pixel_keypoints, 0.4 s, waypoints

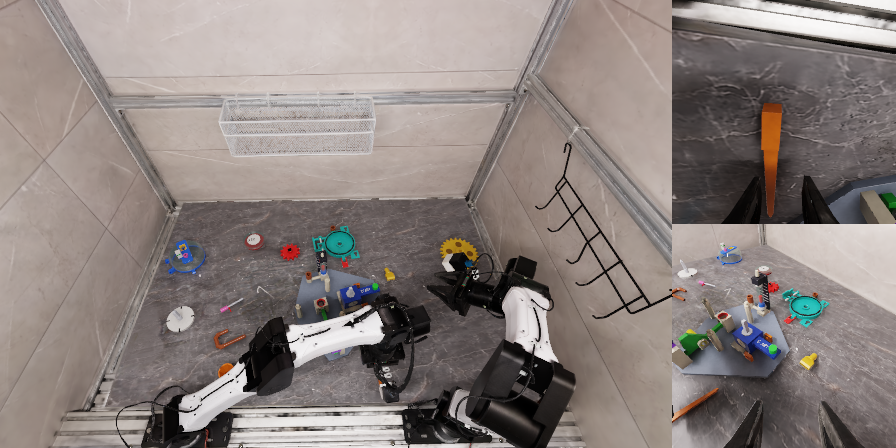R 252 147 795, -73 -14 67, 58 -63 51, 40. L 105 353 815, -3 68 73, -99 8 -11, 27. Camera 896, -1 -64 -77

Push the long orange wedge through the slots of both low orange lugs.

R645617493593606514604588508 L525650432506694428538671454
